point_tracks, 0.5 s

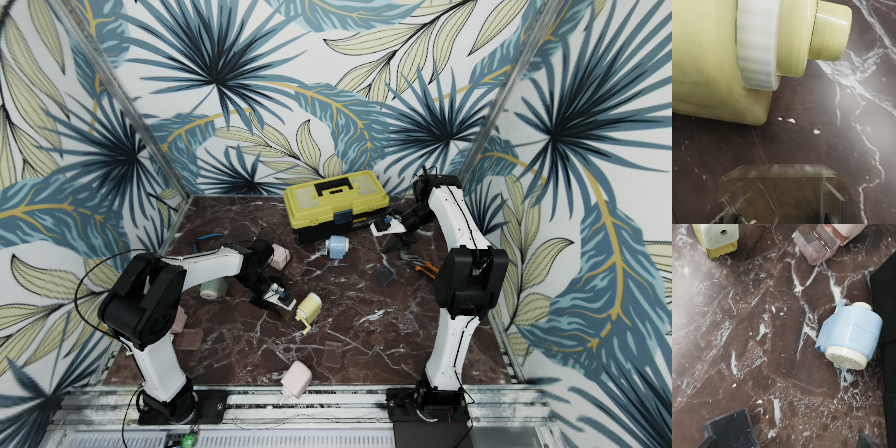R 135 49 751, -65 53 55, -32 -84 43, 68. L -166 259 790, 49 73 47, -50 68 -53, 40. Camera 801, 1 -62 -78
0: (415.1, 218.9, 0.684)
1: (387.9, 254.1, 0.732)
2: (376.0, 228.1, 0.769)
10: (258.0, 283.2, 0.733)
11: (276.6, 315.5, 0.774)
12: (288.3, 299.1, 0.806)

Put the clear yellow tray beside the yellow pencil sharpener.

0: (415.1, 218.8, 0.684)
1: (388.0, 254.2, 0.731)
2: (375.9, 227.9, 0.769)
10: (257.7, 283.4, 0.732)
11: (280.2, 310.2, 0.784)
12: (284.1, 304.7, 0.794)
